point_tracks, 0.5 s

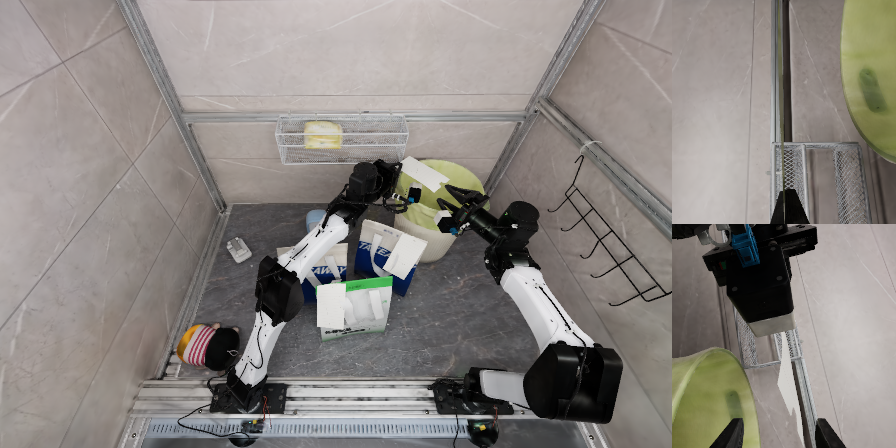R 294 -77 729, -60 -64 48, 19 -69 -70, 44. L 182 -169 794, 66 -59 47, 2 63 77, 0. Camera 887, -1 -65 -76
0: (484.1, 224.1, 0.672)
1: (440.2, 204.0, 0.751)
2: (451.5, 185.8, 0.707)
10: (373.9, 187.8, 0.738)
11: (397.9, 168.9, 0.802)
12: (399.0, 163.4, 0.786)

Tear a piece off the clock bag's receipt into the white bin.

0: (468.6, 209.1, 0.696)
1: (429.6, 189.3, 0.776)
2: (436.6, 173.4, 0.727)
10: (373.8, 187.9, 0.738)
11: (397.8, 169.1, 0.802)
12: (398.9, 163.6, 0.787)
